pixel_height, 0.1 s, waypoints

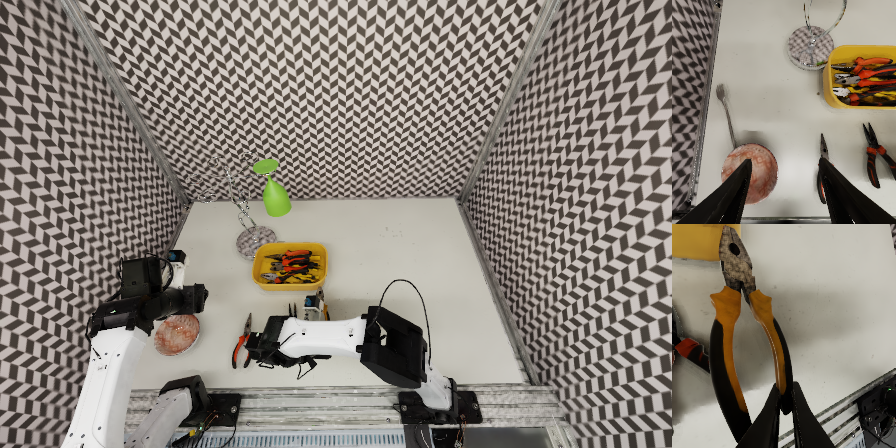R -36 796 260, 40 81 43, 91 -37 -16, 14. L -383 686 335, -1 82 57, 100 0 2, 67. Camera 869, -1 77 64, 100 1 0

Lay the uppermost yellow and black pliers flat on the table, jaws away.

R341349042502505486486 L191294183500499501501
